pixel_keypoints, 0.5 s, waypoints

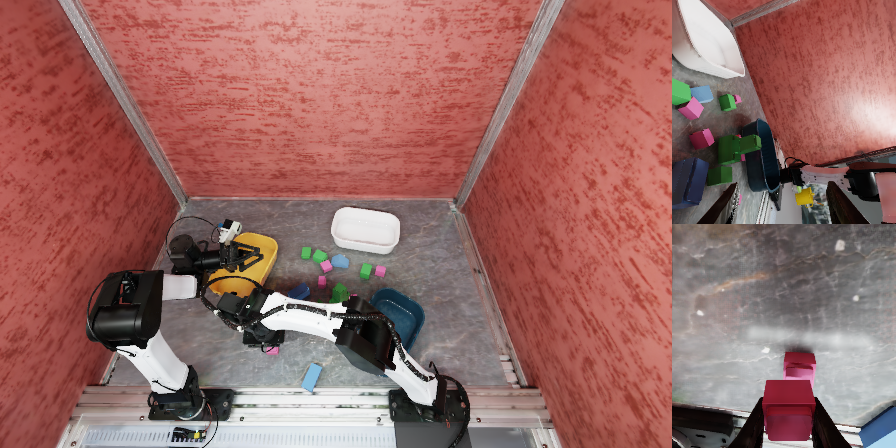R -191 324 815, -10 61 79, 99 2 11, 31. L -226 86 839, 98 -13 12, 6 -36 -93, 61. Camera 906, 0 -63 -78

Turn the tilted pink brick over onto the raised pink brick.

R428657512432678514438678508 L379554499419538494424550504
